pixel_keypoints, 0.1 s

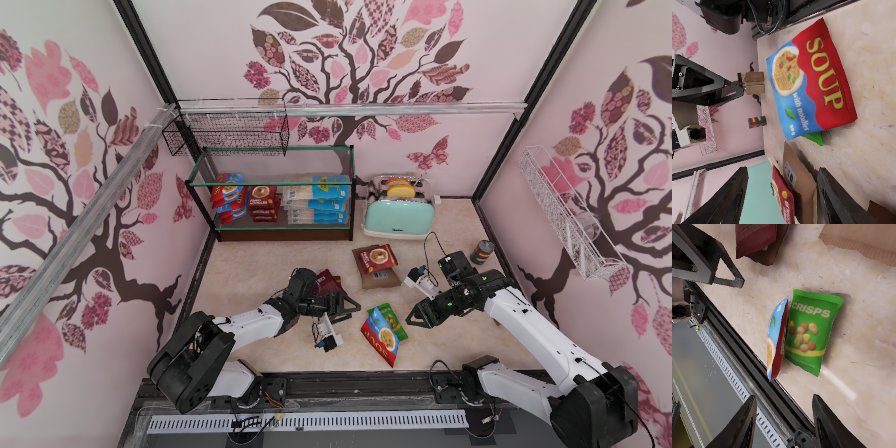R 218 259 750, -59 54 60, 67 -8 74, 47. L 46 255 794, 92 22 32, -39 61 70, 57. Camera 883, -1 -64 -77

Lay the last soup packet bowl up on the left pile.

R614620487569645486583637491 L477622500509638504522621496
